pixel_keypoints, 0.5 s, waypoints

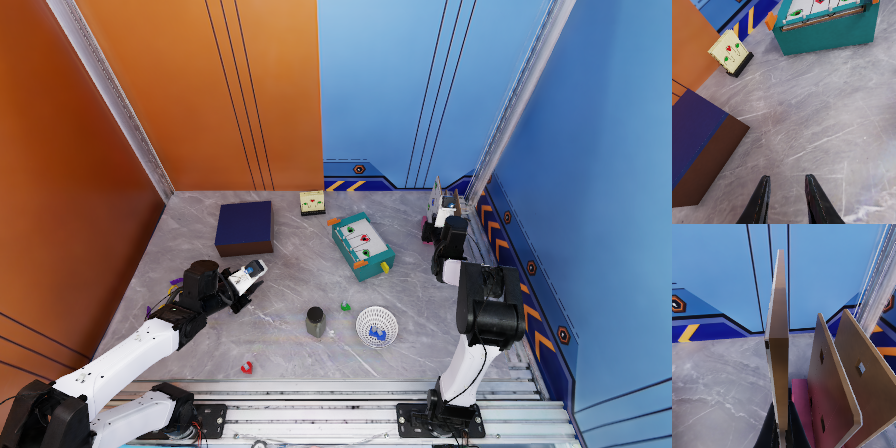R 311 -22 982, 8 -57 82, 100 7 -5, 5. L -216 150 848, 48 -18 86, 60 78 -17, 25. Camera 879, 0 -65 -76

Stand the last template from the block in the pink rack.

R607527511597492510602493510 L367624501406621504400606510
